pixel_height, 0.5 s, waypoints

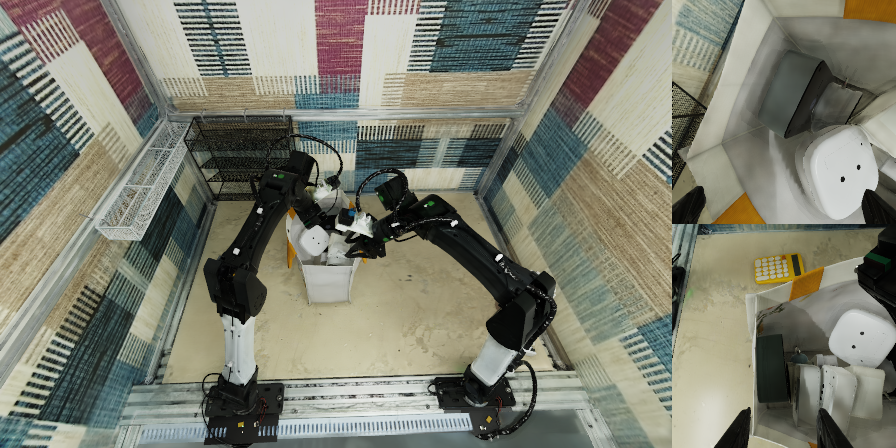R 31 617 418, -74 68 2, 3 0 100, 41. L -83 647 582, 17 86 47, 53 32 -78, 93. Camera 883, -1 78 63, 100 1 0

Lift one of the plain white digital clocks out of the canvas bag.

R349248270498497502499 L311210235497502503500
